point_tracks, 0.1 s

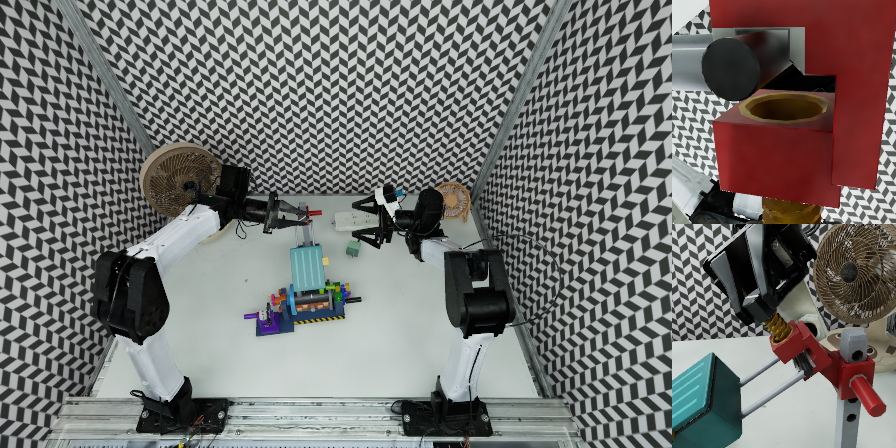R 54 -11 807, -100 -3 4, 5 -77 64, 92. L -84 -13 778, 97 16 16, 15 -99 9, 21. Camera 871, -1 -64 -77
0: (403.2, 221.0, 0.803)
1: (356.6, 236.7, 0.772)
2: (356.8, 204.0, 0.843)
10: (253.7, 210.8, 0.758)
11: (303.8, 210.7, 0.779)
12: (301.2, 227.0, 0.776)

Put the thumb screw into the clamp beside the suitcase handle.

0: (403.2, 221.0, 0.803)
1: (356.6, 236.8, 0.771)
2: (356.8, 203.9, 0.843)
10: (256.8, 210.5, 0.761)
11: (306.2, 213.3, 0.780)
12: (304.4, 224.4, 0.777)
